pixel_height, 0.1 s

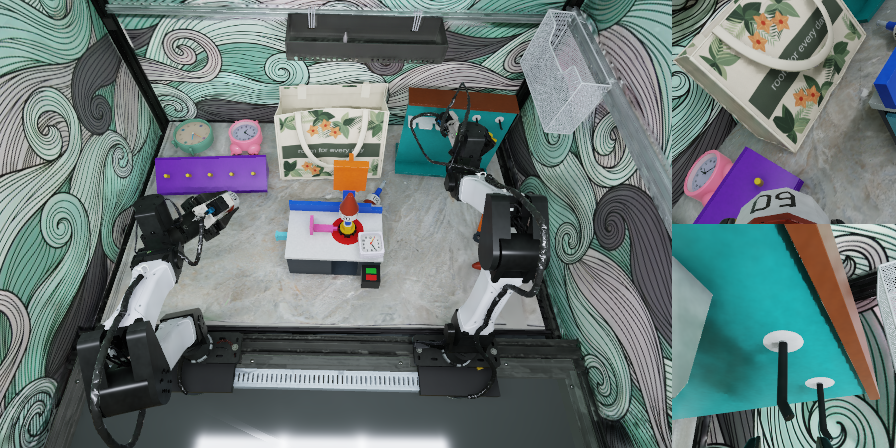R 389 715 703, 52 22 83, 43 -90 -2, 27. L -250 736 494, 60 26 76, 54 56 -62, 45. Camera 931, 1 86 51, 100 -1 0

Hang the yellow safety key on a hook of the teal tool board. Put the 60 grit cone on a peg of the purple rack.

R480131220501496499473 L203196170493451479455
